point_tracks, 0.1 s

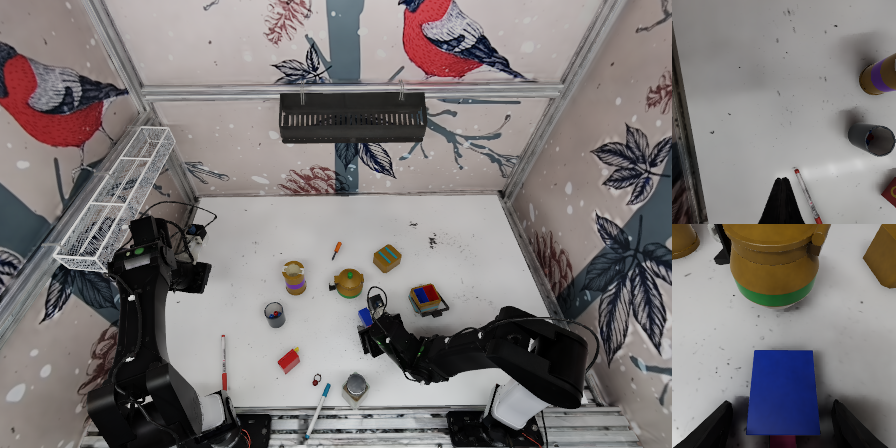R 100 274 902, -32 -12 94, 91 -33 27, 69. L -323 133 792, 8 26 96, 99 12 -11, 0. Camera 883, -1 -64 -77
0: (393.9, 344.7, 0.789)
1: (358.1, 331.2, 0.890)
2: (386.8, 317.9, 0.914)
10: (173.7, 273.3, 0.676)
11: (205.1, 280.0, 0.790)
12: (197.3, 278.8, 0.793)

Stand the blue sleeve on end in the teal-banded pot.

0: (392.8, 343.7, 0.791)
1: (357.1, 330.6, 0.891)
2: (385.7, 317.1, 0.915)
10: (173.7, 273.3, 0.676)
11: (205.2, 280.0, 0.790)
12: (197.3, 278.7, 0.793)
